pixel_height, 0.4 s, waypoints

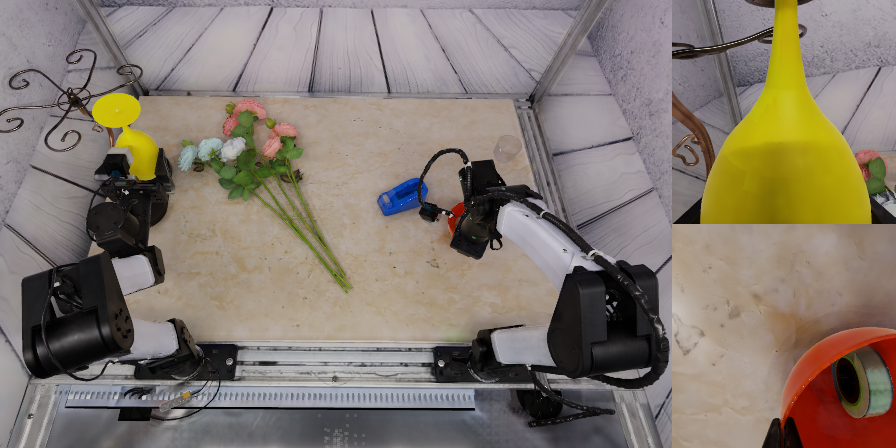R 288 782 362, 9 98 18, 47 -20 86, 4. L -390 620 474, -7 -15 99, 99 13 9, 76. Camera 846, 0 89 46, 100 0 0

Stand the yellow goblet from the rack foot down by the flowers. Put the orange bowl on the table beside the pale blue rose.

R468243072498501499496 L126156224499492500460
